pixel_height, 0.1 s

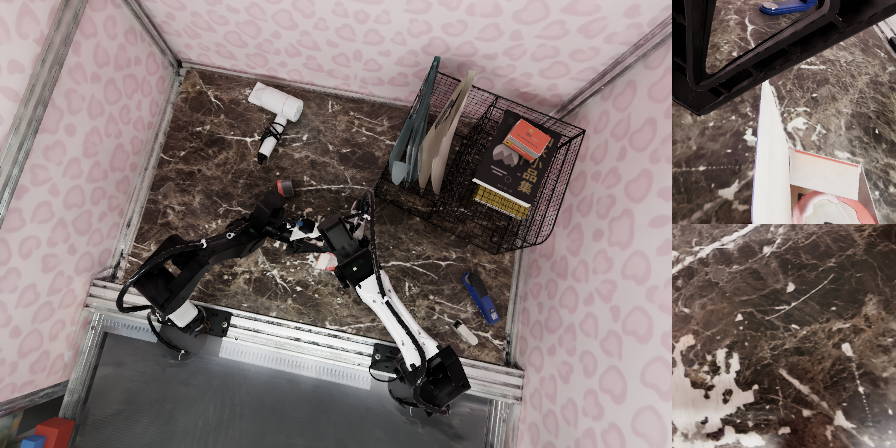R 17 953 144, -7 89 46, 92 23 -31, 0. L -39 993 117, 91 30 -30, -24 -22 -95, 25. Camera 1068, 0 98 18, 100 0 0

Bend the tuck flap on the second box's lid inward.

L323247063497500503475
